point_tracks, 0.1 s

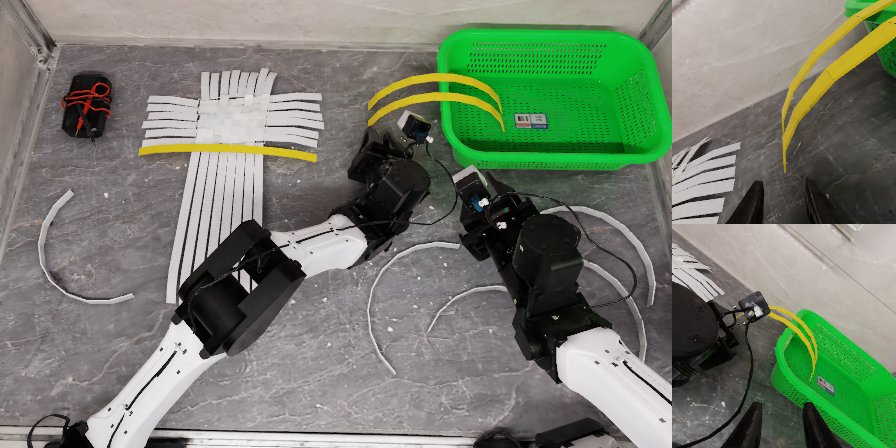R 204 -52 779, -20 -75 64, 81 -49 -32, 28. L 73 -151 951, -5 -80 60, 89 24 39, 28. Camera 859, 1 -40 -92
0: (515.0, 253.7, 0.703)
1: (465.6, 196.1, 0.787)
2: (495.5, 178.8, 0.771)
10: (385.4, 189.7, 0.879)
11: (389.9, 140.9, 0.960)
12: (366.2, 132.5, 0.942)

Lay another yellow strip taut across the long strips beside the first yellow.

0: (517.0, 252.9, 0.699)
1: (467.2, 194.2, 0.782)
2: (498.2, 177.0, 0.766)
10: (385.0, 190.6, 0.880)
11: (388.6, 141.4, 0.961)
12: (364.7, 133.5, 0.942)
